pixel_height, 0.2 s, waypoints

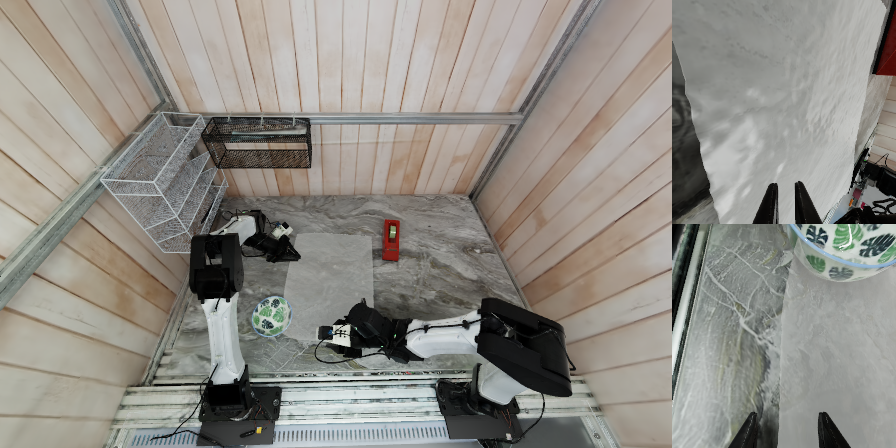R -16 767 199, -74 65 14, 4 -17 99, 40. L -142 765 470, 76 65 -3, 65 -76 -1, 10. Camera 800, 0 78 63, 100 0 0

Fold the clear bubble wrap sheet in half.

R332339017501502501499 L297260017501500500500
